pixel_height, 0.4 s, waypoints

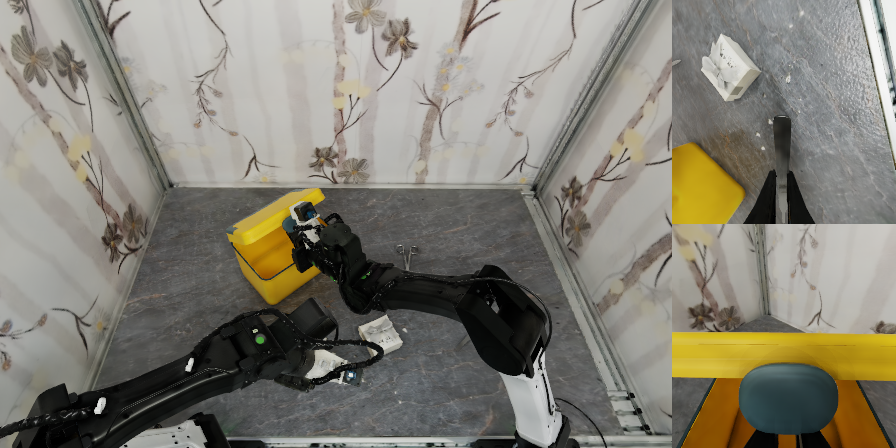R -87 688 553, -65 22 73, 75 0 66, 12. L -29 758 286, 31 92 25, -28 34 -90, 9. Camera 879, 1 77 64, 100 -1 0

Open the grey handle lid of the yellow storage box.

R293231196501500501499 L316363121500500500496
